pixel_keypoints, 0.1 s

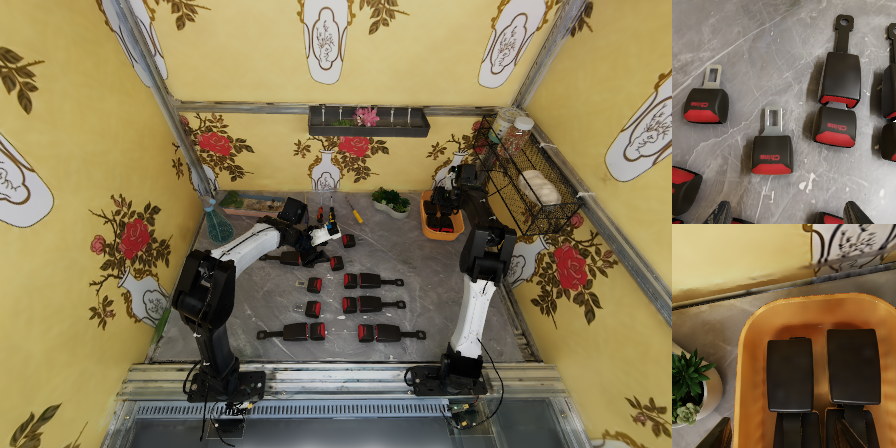R 401 -95 1081, -5 -2 100, 98 21 6, 57. L -34 88 906, 65 36 68, 18 79 -59, 63. Camera 899, 1 -63 -78

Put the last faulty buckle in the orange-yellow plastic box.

R625471452599472457616478457 L463523500492559496488523503
